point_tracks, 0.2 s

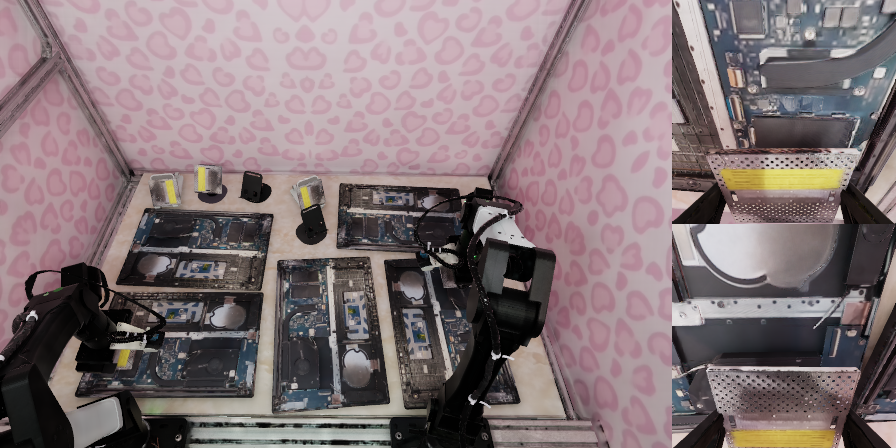R 304 117 963, 2 56 83, -5 -83 56, 78. L -475 271 835, -13 58 81, 1 82 -58, 78. Camera 882, 2 -62 -79
0: (470.8, 246.4, 0.863)
1: (462.5, 289.1, 0.935)
2: (453.6, 253.9, 0.990)
10: (95.3, 329.9, 0.738)
11: (108.6, 373.0, 0.807)
12: (123.1, 327.5, 0.864)

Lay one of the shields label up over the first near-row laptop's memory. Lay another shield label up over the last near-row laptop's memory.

0: (469.9, 251.5, 0.864)
1: (460.6, 293.9, 0.933)
2: (452.1, 263.3, 0.985)
10: (95.1, 332.7, 0.734)
11: (108.9, 375.3, 0.802)
12: (122.9, 334.8, 0.855)
